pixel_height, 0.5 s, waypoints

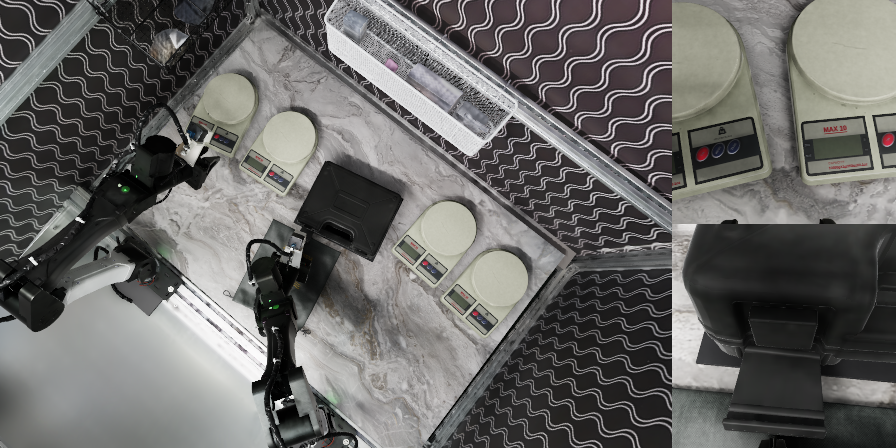R -96 1072 79, 29 62 73, 93 -1 -36, 0. L -309 944 291, 44 71 55, 78 0 -63, 35. Camera 1096, 0 99 13, 100 0 0

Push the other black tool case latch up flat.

R303236049502497501500 L210156153500500500501
